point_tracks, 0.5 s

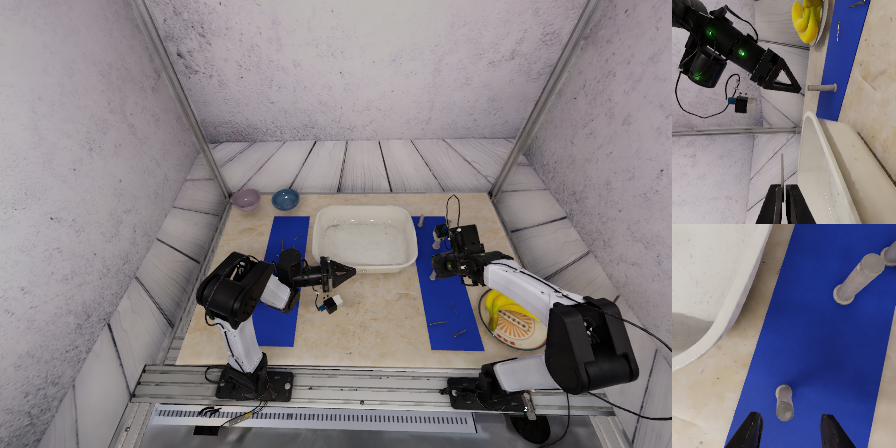R 329 123 887, -5 12 99, 97 -23 8, 33. L 45 141 832, 99 -9 9, -1 67 74, 2. Camera 862, -4 -65 -76
0: (459.2, 263.9, 0.768)
1: (432.7, 265.3, 0.885)
2: (448.6, 261.1, 0.889)
10: (310.4, 276.2, 0.820)
11: (351.0, 274.0, 0.840)
12: (351.4, 270.0, 0.823)

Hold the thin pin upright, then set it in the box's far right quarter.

0: (458.9, 261.3, 0.781)
1: (430.6, 268.2, 0.891)
2: (445.1, 262.8, 0.902)
10: (310.4, 276.2, 0.820)
11: (351.0, 273.8, 0.839)
12: (351.4, 270.1, 0.824)
